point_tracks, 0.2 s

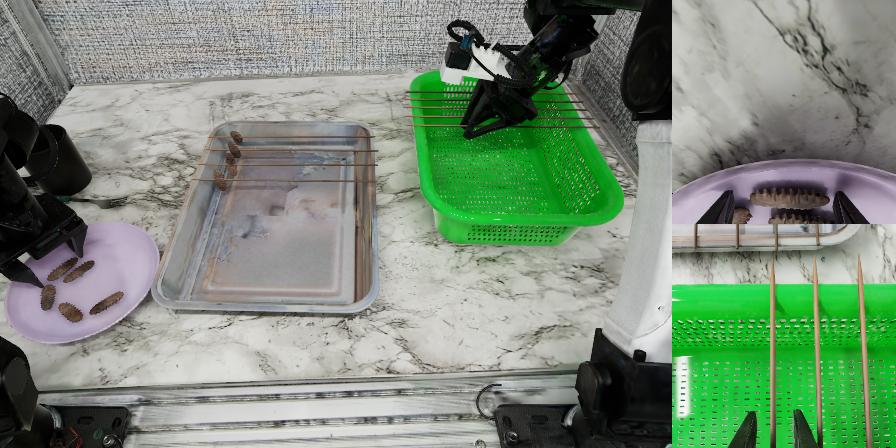R 213 -153 662, -53 54 65, 7 -74 67, 19. L -399 59 594, -6 64 76, 55 -62 57, 58. Camera 500, -2 -66 -75
0: (534.1, 67.4, 0.584)
1: (472.3, 134.4, 0.649)
2: (468.8, 119.9, 0.675)
10: (10.5, 208.6, 0.503)
11: (79.8, 247.7, 0.616)
12: (28.9, 284.5, 0.572)

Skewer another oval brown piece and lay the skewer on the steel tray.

0: (533.0, 66.2, 0.583)
1: (471.3, 133.3, 0.649)
2: (467.9, 118.9, 0.675)
10: (15.7, 211.2, 0.504)
11: (84.4, 249.0, 0.618)
12: (34.0, 285.5, 0.575)
